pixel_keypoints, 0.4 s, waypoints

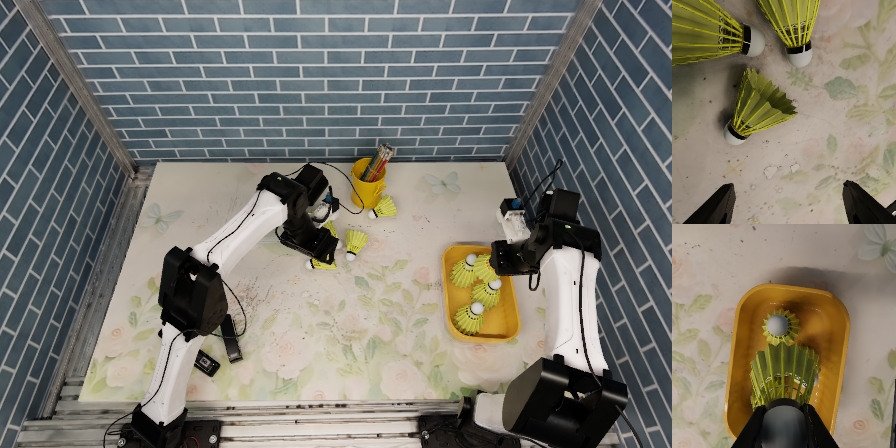R 345 79 836, -7 20 98, 100 -4 8, 25. L -45 71 940, 28 57 77, 79 32 -52, 73. Camera 926, 1 -57 -82

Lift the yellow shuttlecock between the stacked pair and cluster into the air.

R697532521663558514681561507 L473505518494559531475523523
